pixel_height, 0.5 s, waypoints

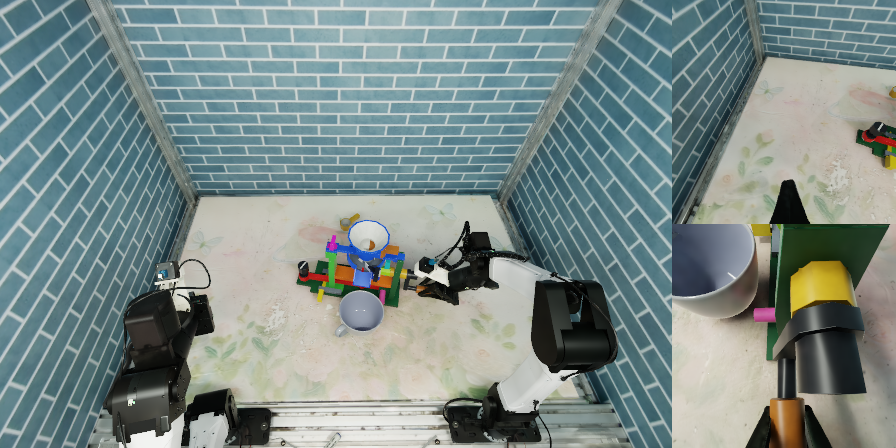R 243 820 443, -70 70 13, 17 0 98, 21. L -285 607 310, -19 51 84, 98 0 22, 0. Camera 903, 1 77 64, 100 -1 0

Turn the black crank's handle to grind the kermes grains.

R425294116511501498499 L192297296500500500500
